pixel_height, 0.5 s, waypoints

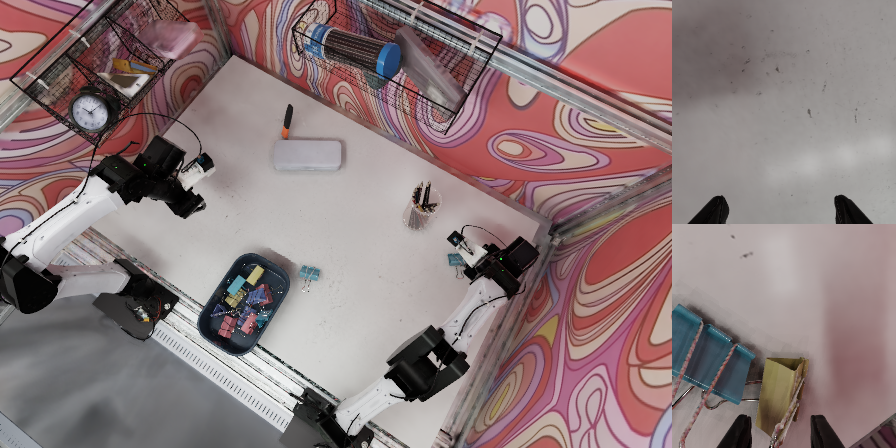R 381 990 220, 17 88 43, 64 -43 63, 31. L -360 901 356, 21 96 18, 68 -1 -73, 56. Camera 1037, 0 95 30, 100 0 0

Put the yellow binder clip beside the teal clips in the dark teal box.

R480258045499500501469 L194198137500500500501
